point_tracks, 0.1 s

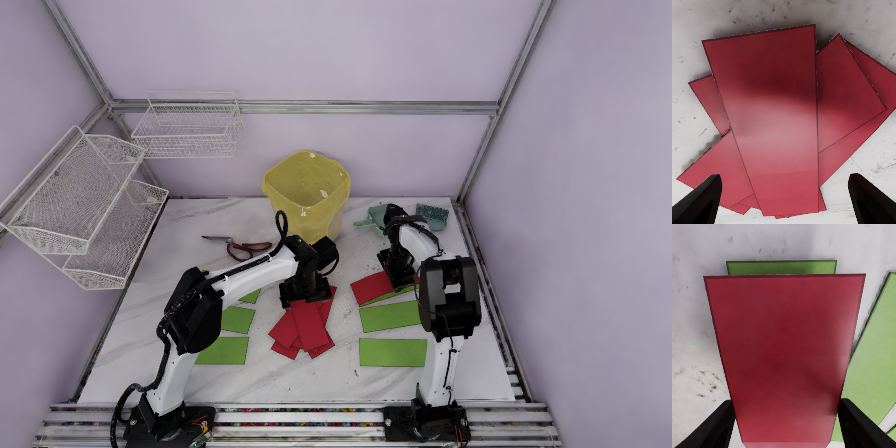R 170 163 965, -1 64 77, 32 73 -60, 73. L -84 221 908, -2 64 77, 98 -16 15, 85. Camera 905, 1 -63 -78
0: (398.8, 255.6, 0.873)
1: (386.0, 265.6, 0.993)
2: (399.1, 291.2, 0.937)
10: (304.0, 280.7, 0.815)
11: (324.7, 298.2, 0.916)
12: (288.1, 305.5, 0.900)

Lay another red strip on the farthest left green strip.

0: (399.5, 257.4, 0.886)
1: (387.0, 267.3, 1.005)
2: (399.3, 291.4, 0.952)
10: (303.1, 282.3, 0.829)
11: (323.1, 297.3, 0.934)
12: (287.9, 308.6, 0.910)
